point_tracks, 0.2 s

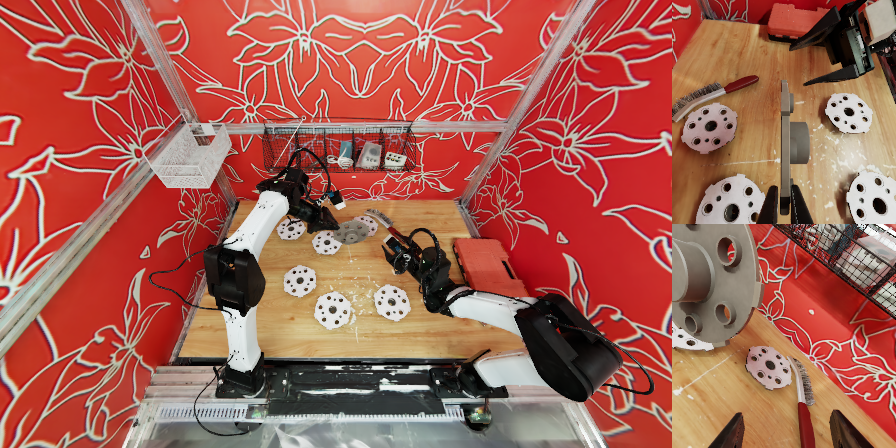R 188 61 749, -44 -55 71, 70 -71 -12, 58. L -2 7 722, 78 38 49, 6 74 -67, 6. Camera 791, -1 -64 -76
0: (415.7, 266.2, 0.664)
1: (382.9, 249.8, 0.754)
2: (399.5, 233.9, 0.744)
10: (304.1, 211.0, 0.663)
11: (335.5, 229.0, 0.713)
12: (335.1, 223.1, 0.731)

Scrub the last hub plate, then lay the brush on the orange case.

0: (417.0, 259.9, 0.705)
1: (384.8, 249.4, 0.797)
2: (399.7, 234.7, 0.802)
10: (295.4, 210.4, 0.650)
11: (327.0, 227.5, 0.710)
12: (327.1, 222.3, 0.721)
